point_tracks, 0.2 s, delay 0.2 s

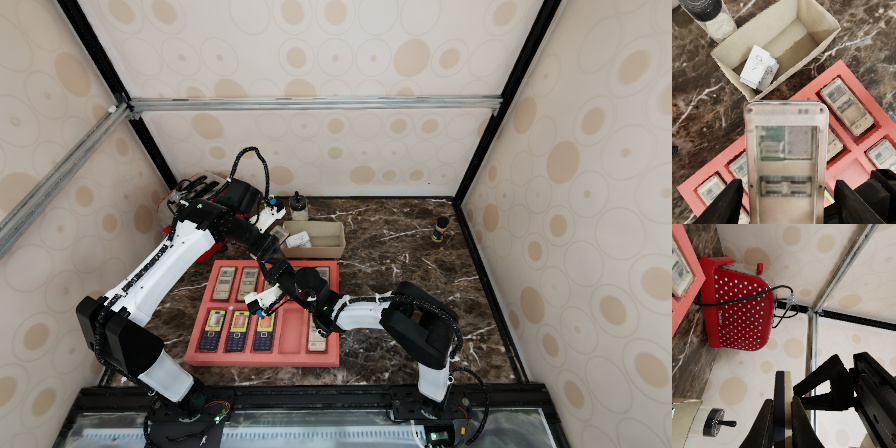R -196 100 785, -78 -48 40, -13 -51 -85, 14. L -185 55 797, 28 30 91, 78 48 -40, 64. Camera 885, 0 -64 -77
0: (295.4, 286.9, 0.737)
1: (265.0, 264.0, 0.799)
2: (260.6, 258.9, 0.770)
10: (242.6, 232.4, 0.688)
11: (278.7, 252.2, 0.781)
12: (257.5, 236.6, 0.814)

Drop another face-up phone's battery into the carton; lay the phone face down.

0: (295.4, 286.9, 0.737)
1: (264.1, 263.0, 0.793)
2: (261.5, 260.0, 0.776)
10: (242.6, 232.3, 0.688)
11: (275.2, 249.5, 0.786)
12: (260.6, 238.9, 0.809)
